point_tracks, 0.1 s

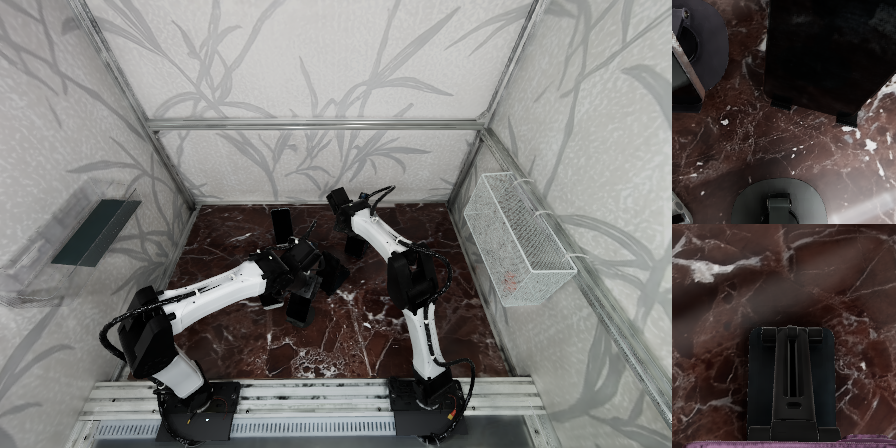R 78 18 973, 24 14 96, 91 31 -27, 93. L -92 179 829, 17 30 94, 92 29 -26, 71. Camera 890, 0 -64 -76
0: (351.7, 224.6, 0.858)
1: (343.4, 224.2, 0.988)
2: (372.9, 234.2, 0.958)
10: (292.9, 279.1, 0.716)
11: (319.1, 288.6, 0.817)
12: (292.3, 278.2, 0.841)

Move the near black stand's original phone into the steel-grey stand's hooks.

0: (352.2, 224.7, 0.849)
1: (343.4, 223.7, 0.979)
2: (373.6, 234.4, 0.949)
10: (293.0, 270.2, 0.701)
11: (317.5, 279.2, 0.805)
12: (294.8, 270.2, 0.824)
